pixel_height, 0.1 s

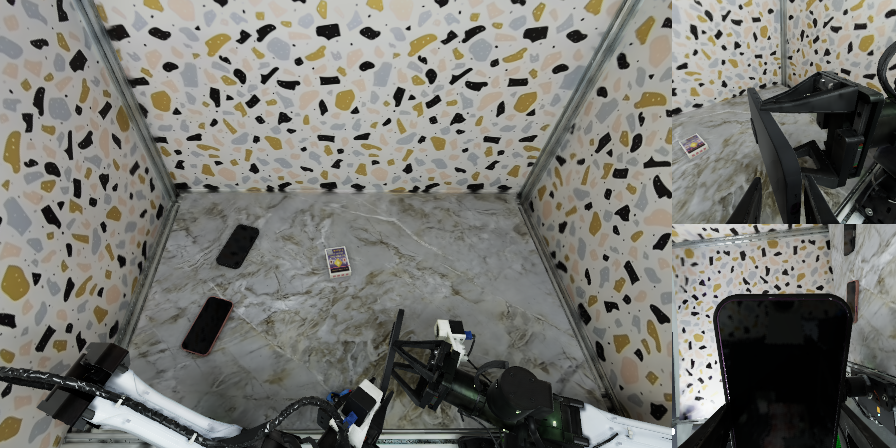R 114 630 243, -89 1 46, -3 100 -8, 74. L 75 617 183, 62 11 78, 78 0 -62, 27. Camera 889, 1 76 65, 100 -1 0

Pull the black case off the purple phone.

R398354262500512501489 L376389270502488500501
